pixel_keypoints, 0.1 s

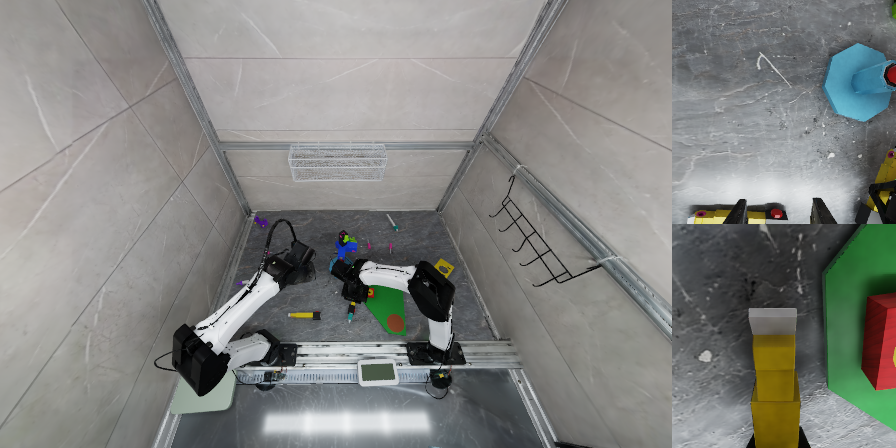R 78 324 878, 1 68 73, 96 19 -19, 17. L -117 191 790, 11 25 96, 97 -22 -5, 34. Camera 910, 0 -65 -76

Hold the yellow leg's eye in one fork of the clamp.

R528590452522607458526609462 L463593463478590468466591468
